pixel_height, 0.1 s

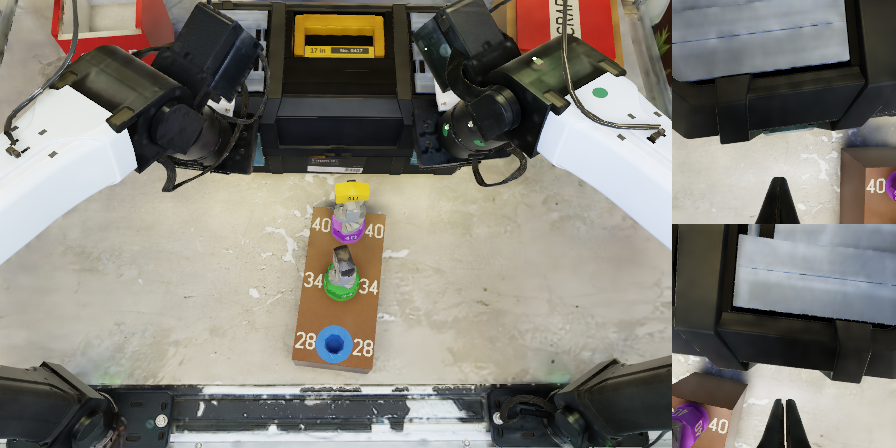R 143 557 315, -5 94 34, 99 1 14, 0. L -123 555 307, 5 93 37, 99 0 -13, 0. Camera 721, 2 94 35, 100 -2 0

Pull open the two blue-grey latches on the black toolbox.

R442152163495500499500 L239148165492501500500
